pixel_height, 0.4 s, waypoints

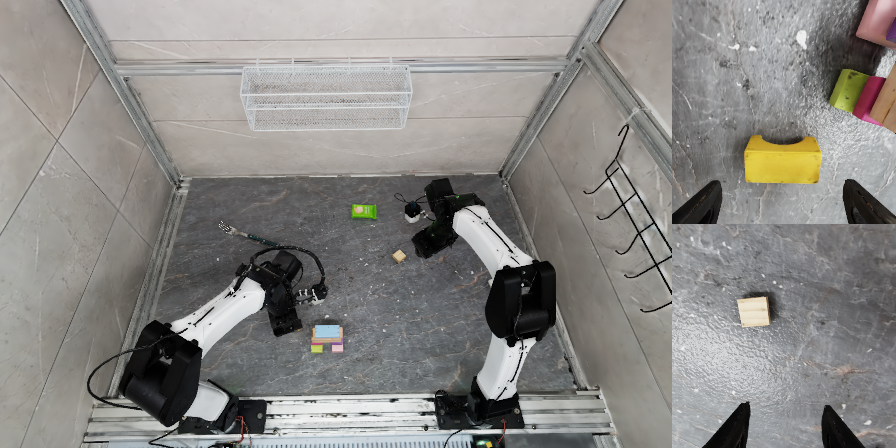R 253 862 487, -8 99 12, 84 0 54, 48. L -122 903 313, 14 99 5, 31 0 -95, 77. Camera 964, 0 83 55, 100 0 0

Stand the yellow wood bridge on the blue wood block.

R426249102500500500501 L291319025500505498501
